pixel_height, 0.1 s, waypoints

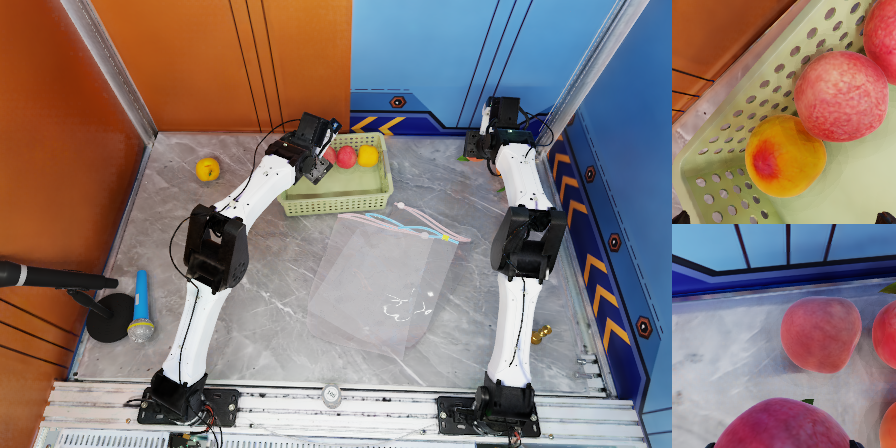R 370 833 731, 7 77 64, 99 1 -12, 54. L -84 820 690, -3 73 68, 73 48 -49, 81. Camera 933, -1 86 51, 100 1 0

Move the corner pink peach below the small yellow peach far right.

R478154072493501500495 L307156113499499500501
